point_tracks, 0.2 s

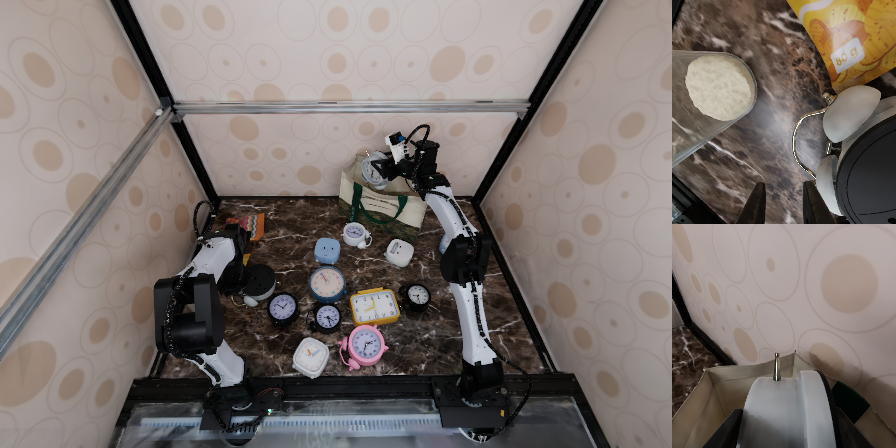R 153 -227 977, -67 -41 62, 72 -55 42, 56. L -322 212 856, -26 69 67, 69 -35 63, 23. Camera 882, 1 -64 -77
0: (408.0, 169.4, 0.903)
1: (372.4, 164.4, 0.961)
2: (386.5, 154.6, 0.993)
10: (231.9, 270.3, 0.776)
11: (237.9, 289.4, 0.870)
12: (224.9, 296.6, 0.843)

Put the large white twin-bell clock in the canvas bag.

0: (408.8, 173.8, 0.923)
1: (378.4, 169.3, 0.999)
2: (385.0, 165.3, 1.015)
10: (231.9, 270.3, 0.776)
11: (238.0, 289.4, 0.870)
12: (224.8, 296.6, 0.842)
